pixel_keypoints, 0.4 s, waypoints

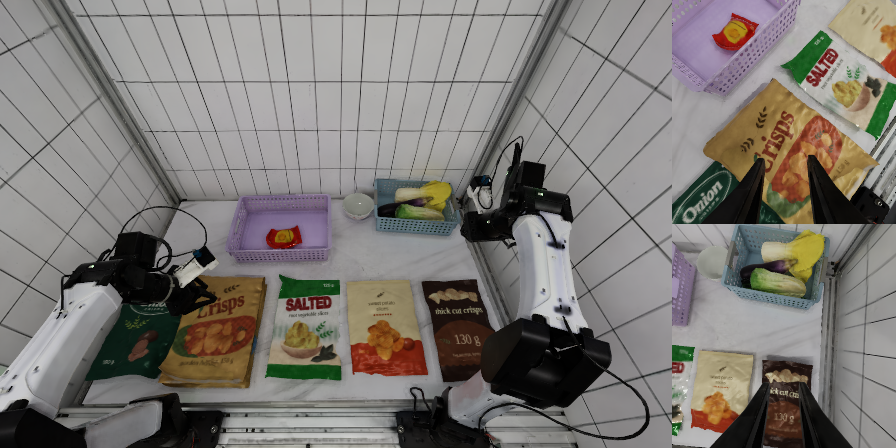R 337 17 697, -4 17 98, 100 -6 5, 32. L -321 170 686, 44 30 85, 65 55 -53, 39. Camera 801, 0 -65 -76

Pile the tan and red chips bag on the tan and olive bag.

R663497500626511500643509499 L320559408376569450354553434
